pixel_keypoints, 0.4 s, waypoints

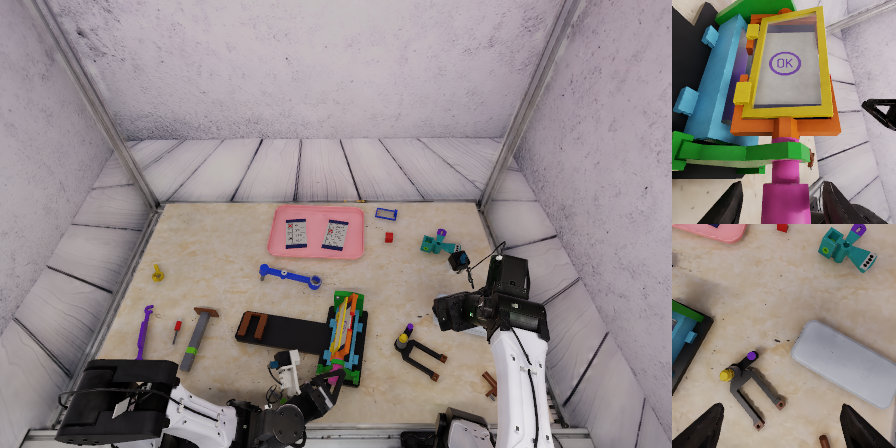R 260 178 773, -13 14 98, 97 -20 16, 79. L -5 337 768, 67 -33 66, 43 -55 -72, 52. Camera 892, 0 -66 -75

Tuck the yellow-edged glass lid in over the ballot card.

R647629501598628501636613500 L457786501506725502493734497
